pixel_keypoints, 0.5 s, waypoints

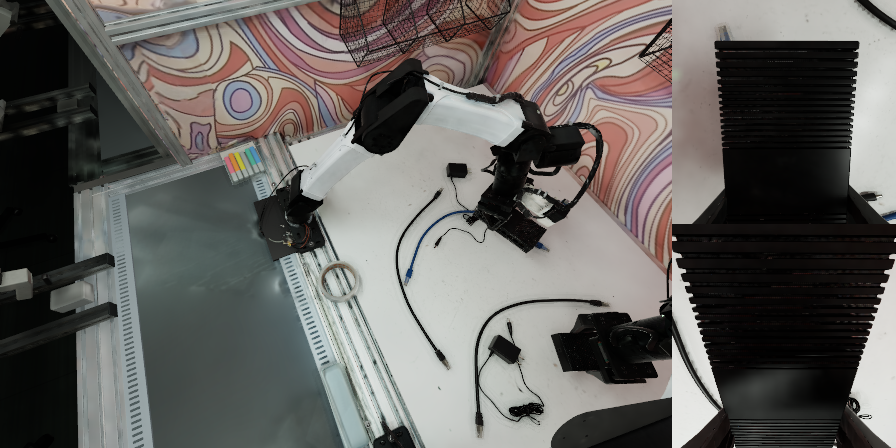R 469 239 585, -2 48 88, 3 88 -48, 67. L 379 -18 717, 22 65 73, -70 62 -35, 67. Camera 710, 0 -47 -88

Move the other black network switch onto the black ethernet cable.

R803675500739658495756721505 L626531429605598441633576421
